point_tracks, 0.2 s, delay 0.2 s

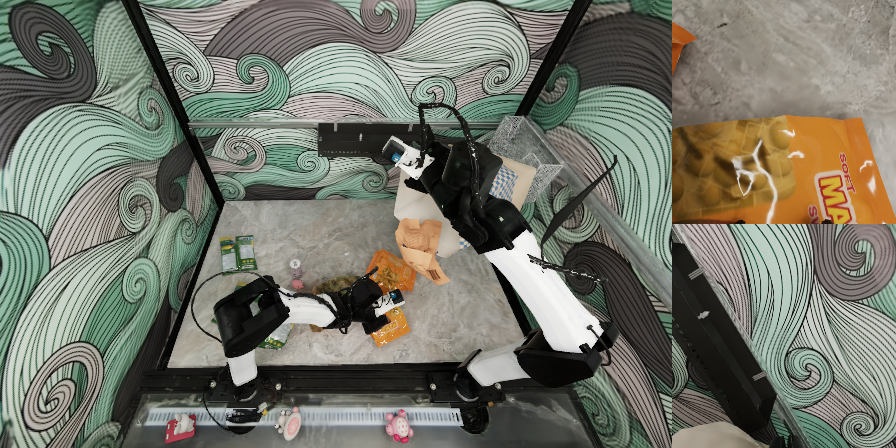R 175 -166 594, -19 -72 66, 48 -66 -58, 3. L 151 285 846, 67 32 67, 28 73 -62, 31. Camera 887, 0 -65 -76
0: (440.8, 181.9, 0.515)
1: (412.7, 152.0, 0.601)
2: (419.7, 143.2, 0.587)
10: (361.2, 312.0, 0.766)
11: (388.1, 323.8, 0.830)
12: (381.6, 308.3, 0.862)

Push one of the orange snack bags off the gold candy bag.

0: (440.7, 181.9, 0.515)
1: (413.2, 151.4, 0.600)
2: (419.1, 143.9, 0.589)
10: (370.0, 316.6, 0.761)
11: (395.2, 327.8, 0.829)
12: (388.1, 312.5, 0.860)
